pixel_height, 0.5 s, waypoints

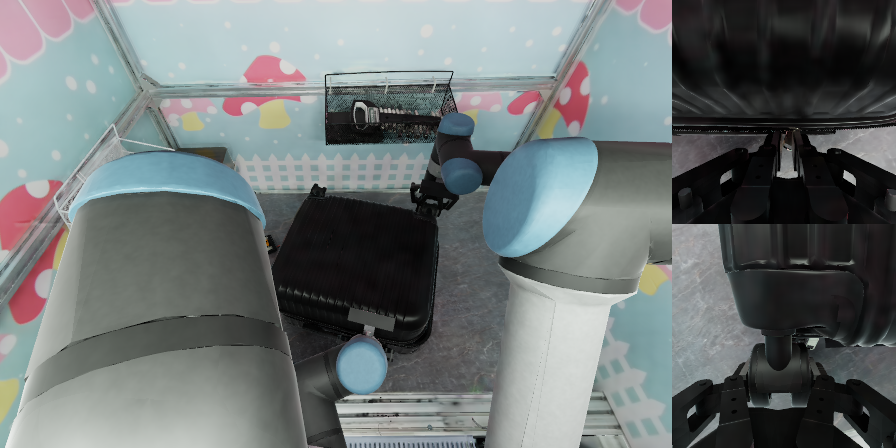R 270 709 620, -1 100 -3, -96 -1 29, 42. L 65 764 245, 10 91 40, 97 1 -26, 10. Camera 880, 0 78 63, 100 1 0

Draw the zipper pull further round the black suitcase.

R428210171500500500460 L382348115500500500499
